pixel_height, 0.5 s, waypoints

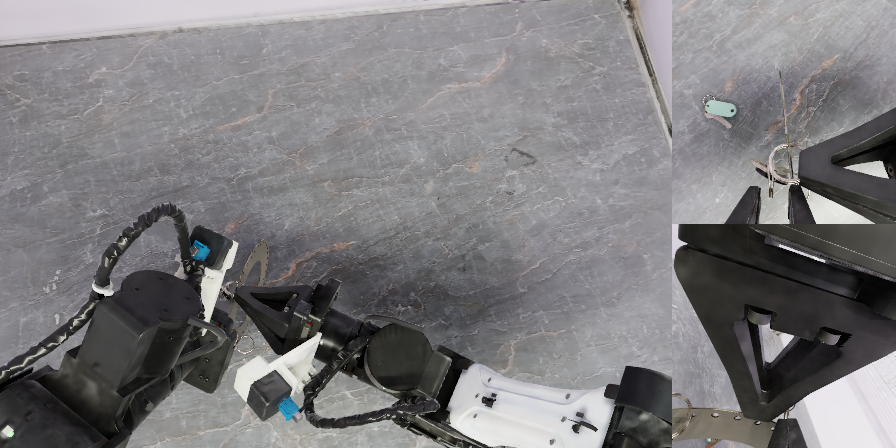R -99 566 111, -91 -1 42, 25 -81 54, 2. L -132 563 101, 23 81 54, 91 2 -42, 15. Camera 741, 0 94 33, 100 0 0

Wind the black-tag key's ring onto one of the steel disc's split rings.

R249299167500498498498 L215304184500499498499
